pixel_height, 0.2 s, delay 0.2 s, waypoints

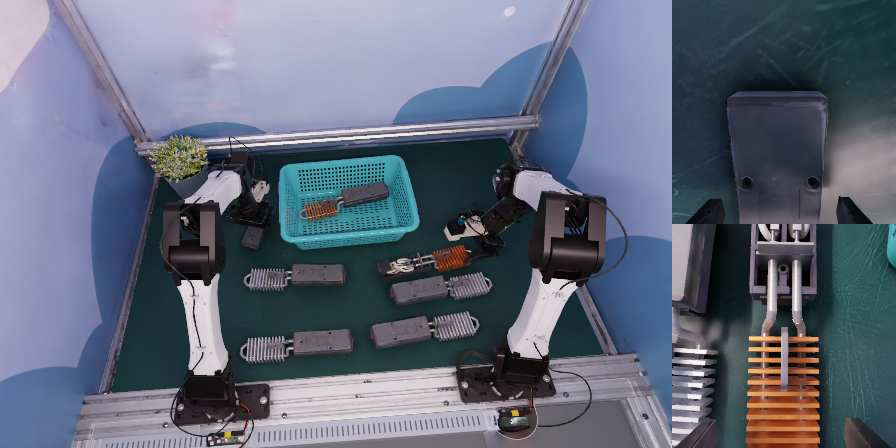R 294 874 530, -51 85 -12, -25 -1 97, 74. L -250 911 640, 5 99 16, 97 -1 -26, 66. Camera 936, -2 82 57, 100 3 0

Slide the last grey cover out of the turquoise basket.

R462247063499499500501 L257225019499500501500
